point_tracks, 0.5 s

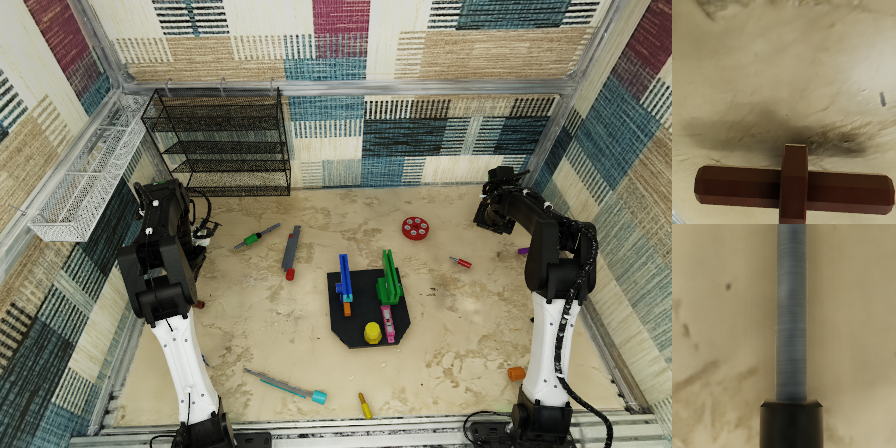R 451 4 1085, 23 26 94, 88 35 -31, 19. L -378 132 929, -11 82 57, 96 23 -15, 46. Camera 872, -1 -65 -76
0: (497.9, 213.6, 0.972)
1: (483.9, 222.9, 1.091)
2: (497.3, 227.6, 1.079)
10: (178.6, 238.8, 0.860)
11: (196.7, 280.3, 0.924)
12: (172.8, 273.6, 0.933)

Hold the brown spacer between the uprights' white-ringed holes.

0: (497.9, 213.6, 0.972)
1: (486.3, 223.7, 1.088)
2: (494.8, 226.7, 1.081)
10: (179.9, 245.6, 0.880)
11: (199.3, 285.3, 0.943)
12: (176.2, 278.8, 0.955)
